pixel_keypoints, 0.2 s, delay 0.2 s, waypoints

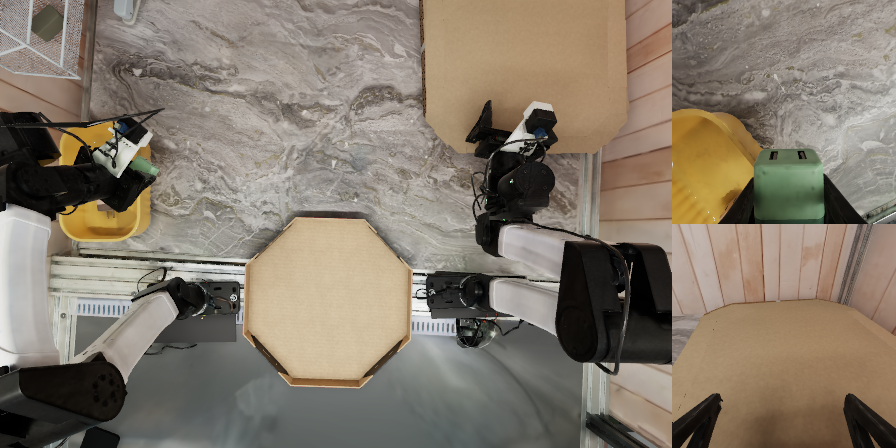R 336 -212 635, 20 -96 19, 98 20 -4, 93. L -368 -96 625, 15 -28 95, 80 60 5, 42. Camera 739, 0 -2 -100

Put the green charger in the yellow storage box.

R669421500 L221424513286415510269403511
